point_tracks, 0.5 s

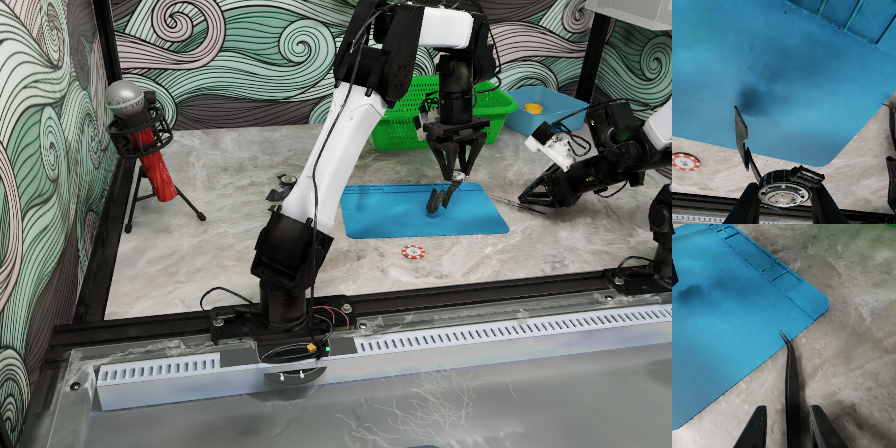R 360 -54 1132, -70 27 66, 56 -38 74, 30. L 216 -96 1082, 9 93 37, 89 -23 39, 36. Camera 557, 2 -86 -51
0: (591.3, 174.5, 1.052)
1: (524.2, 199.9, 1.114)
2: (532.9, 190.8, 1.150)
10: (455.8, 103.3, 1.038)
11: (469.2, 167.3, 1.093)
12: (443.9, 173.5, 1.071)

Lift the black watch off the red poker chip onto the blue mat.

0: (588.9, 185.5, 1.064)
1: (523.2, 210.5, 1.128)
2: (531.9, 200.3, 1.164)
10: (455.8, 103.3, 1.038)
11: (468.4, 167.6, 1.092)
12: (445.0, 173.3, 1.072)
